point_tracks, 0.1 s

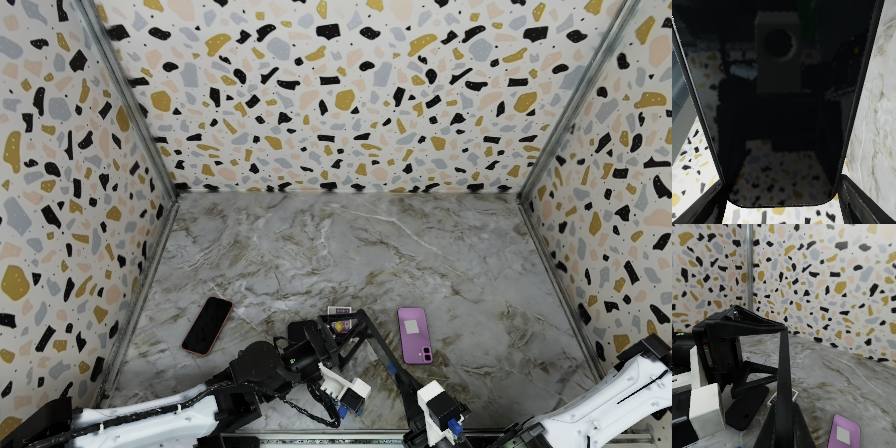R 107 245 585, -48 -67 57, 87 -42 24, 9. L 41 186 664, 87 -43 27, 6 62 79, 74. Camera 889, 1 -65 -76
0: (455.0, 458.8, 0.517)
1: (396.7, 385.1, 0.582)
2: (411.8, 375.6, 0.589)
10: (298.7, 364.0, 0.632)
11: (359.2, 338.4, 0.700)
12: (358.5, 317.4, 0.627)

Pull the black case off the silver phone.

0: (454.5, 459.0, 0.515)
1: (399.0, 383.2, 0.582)
2: (409.6, 376.7, 0.587)
10: (298.6, 363.9, 0.631)
11: (359.1, 336.3, 0.693)
12: (358.5, 319.6, 0.634)
